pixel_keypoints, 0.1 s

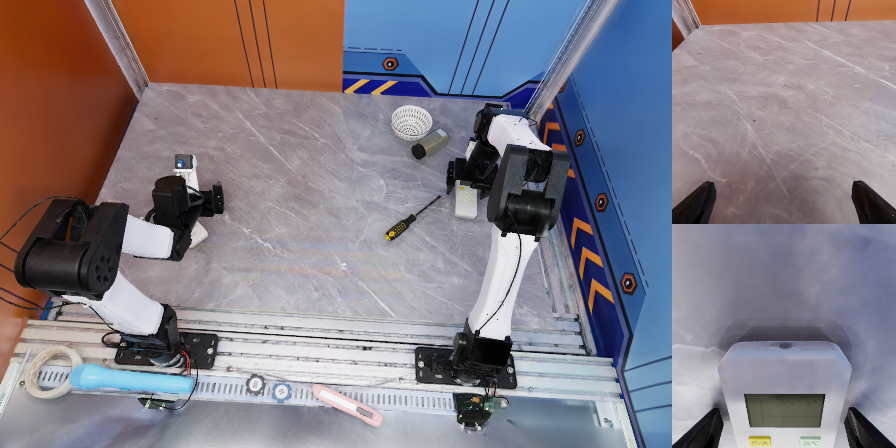R 336 -83 1012, -2 51 86, 98 16 -8, 81. L -333 -92 951, -5 -55 83, 100 3 7, 92. Camera 842, 1 -50 -86

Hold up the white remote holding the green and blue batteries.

R644406497608446498650455497 L351482500
